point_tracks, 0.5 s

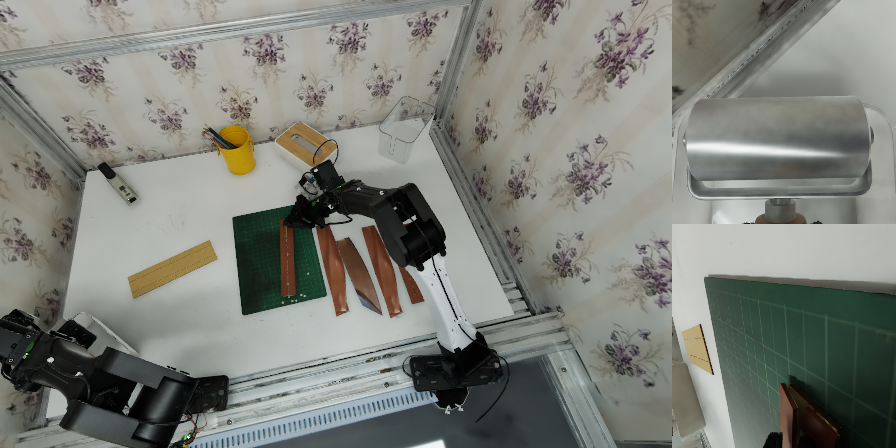R -133 -2 995, -81 37 46, 58 35 74, 6. L -574 263 772, -46 18 87, 53 -73 43, 22. Camera 877, -1 -51 -86
0: (322.4, 206.3, 0.941)
1: (285.1, 221.7, 0.986)
2: (291.4, 225.0, 1.005)
10: (58.2, 353.2, 0.667)
11: (78.6, 337.3, 0.781)
12: (62.0, 354.5, 0.763)

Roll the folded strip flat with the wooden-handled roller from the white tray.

0: (323.6, 206.4, 0.938)
1: (287.2, 222.4, 0.987)
2: (293.8, 225.8, 1.005)
10: (49.7, 351.0, 0.648)
11: (66.7, 338.0, 0.756)
12: (58.5, 346.3, 0.748)
